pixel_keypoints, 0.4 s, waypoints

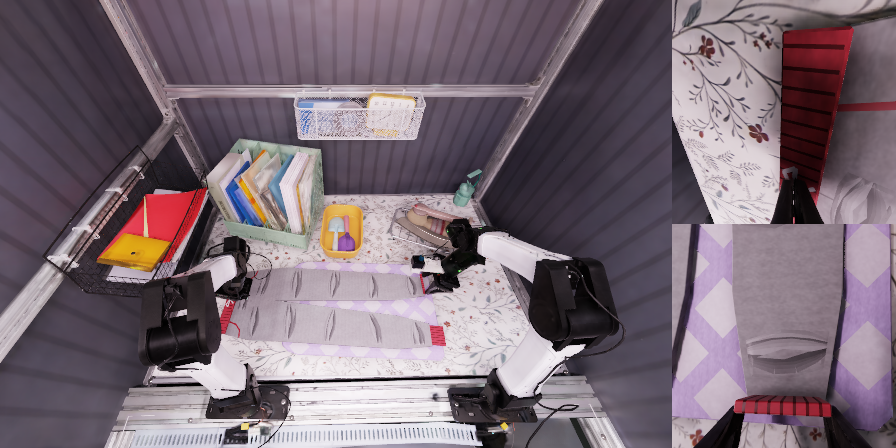R 290 187 792, -44 62 66, 4 -72 70, 54. L -339 232 804, -38 56 73, 92 28 27, 0. Camera 798, 0 -63 -78

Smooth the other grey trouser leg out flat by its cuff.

R619561525594599537590573522 L401591503401614501395613501
